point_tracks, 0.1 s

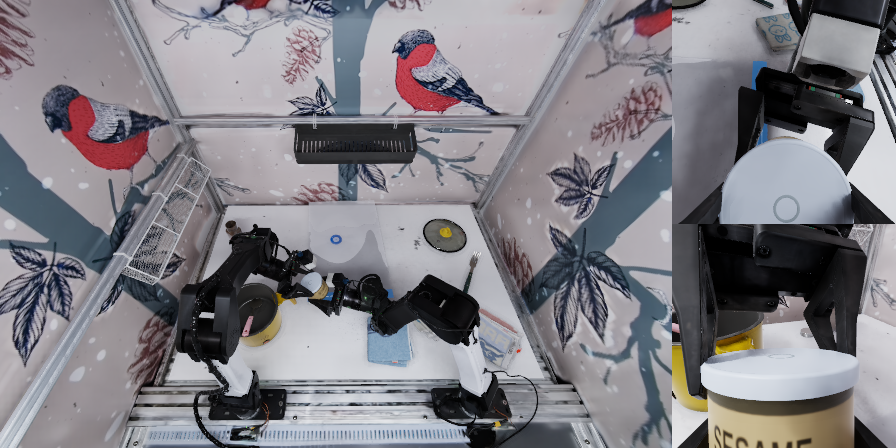R -61 207 850, -96 -19 19, 27 -73 62, 70. L -78 179 824, 82 43 38, -1 68 -73, 74. Camera 897, 0 -64 -77
0: (354.1, 299.5, 0.827)
1: (312.0, 303.2, 0.822)
2: (321.0, 277.8, 0.878)
10: (274.3, 268.9, 0.777)
11: (308.9, 296.9, 0.789)
12: (311.4, 270.8, 0.858)

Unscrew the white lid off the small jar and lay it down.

0: (354.4, 298.9, 0.827)
1: (314.5, 296.6, 0.835)
2: (319.4, 282.8, 0.865)
10: (274.0, 268.9, 0.777)
11: (309.6, 289.5, 0.808)
12: (310.0, 275.0, 0.847)
